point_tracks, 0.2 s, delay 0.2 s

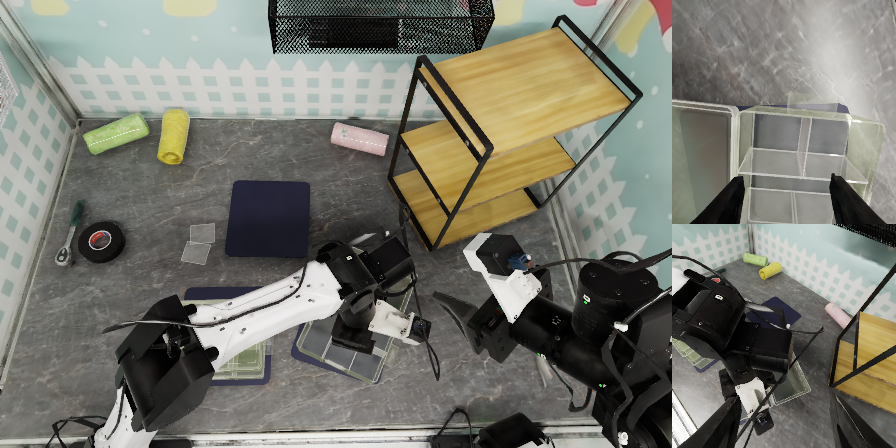R 154 72 551, -59 -34 73, 71 -65 27, 64. L 54 190 796, 20 54 82, -32 82 -47, 63. Camera 863, 4 -47 -88
0: (552.5, 332.3, 0.463)
1: (438.7, 305.6, 0.539)
2: (482.1, 259.2, 0.562)
10: (355.4, 303.9, 0.697)
11: (359.4, 352.6, 0.776)
12: (372.8, 309.1, 0.815)

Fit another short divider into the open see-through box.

0: (552.5, 332.4, 0.462)
1: (438.5, 305.8, 0.539)
2: (482.2, 259.1, 0.562)
10: (322.3, 273.8, 0.686)
11: (344.3, 318.0, 0.773)
12: (341.2, 272.0, 0.809)
